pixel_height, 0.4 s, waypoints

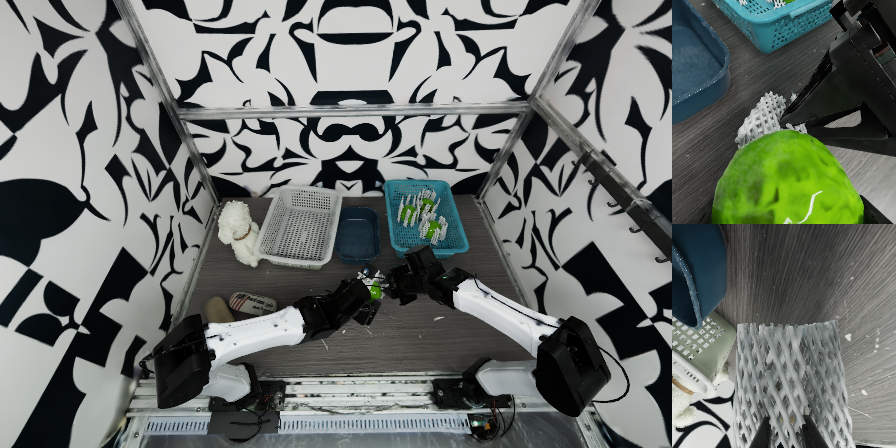R 139 782 393, -57 76 32, 26 53 -81, 18. L 84 746 349, 51 62 60, 78 -4 -63, 68. Camera 907, 0 78 63, 100 0 0

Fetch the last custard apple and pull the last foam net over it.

R383285128501499501489 L366295160453445447490
